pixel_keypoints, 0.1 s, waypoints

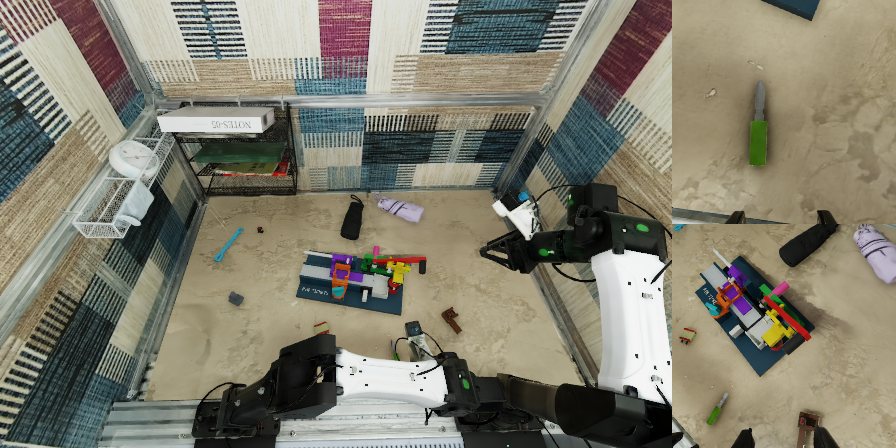R 325 53 654, -55 10 83, 76 -35 55, 32. L 184 336 723, -3 17 99, 98 -20 6, 35. Camera 863, -1 -63 -78

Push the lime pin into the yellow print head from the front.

R717534500645545498659529503 L591744499581714500562720497
